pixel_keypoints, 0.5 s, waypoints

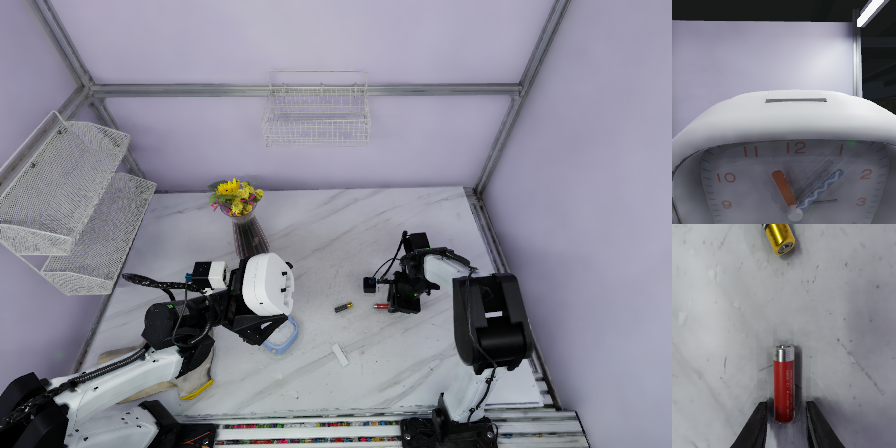R 150 216 947, -33 57 75, 6 -79 62, 24. L -87 110 571, 90 -29 -34, 1 78 -63, 90. Camera 889, 1 -63 -78

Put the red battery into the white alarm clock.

R577592503556634500554608505 L389624500445631524448574478
